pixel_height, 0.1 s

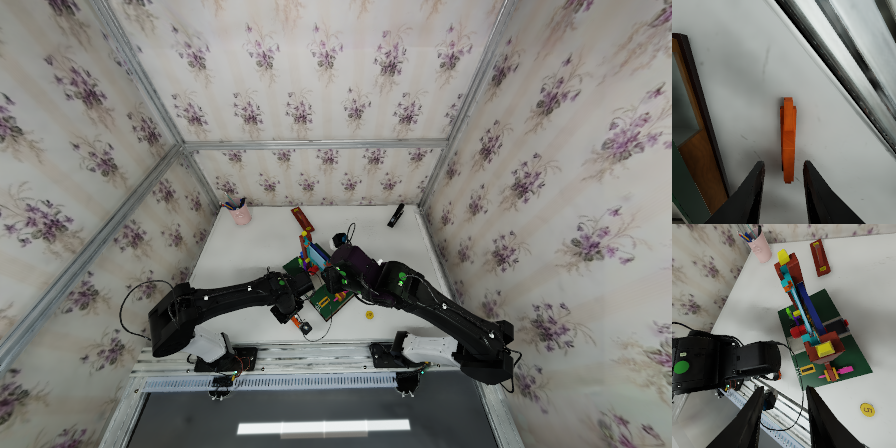R -17 575 296, -52 70 49, 85 36 39, 36. L -167 834 264, 1 100 0, -70 1 -71, 34. Camera 883, 0 76 65, 100 0 0

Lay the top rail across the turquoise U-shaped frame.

R330274308500500500501 L291315035499500501499
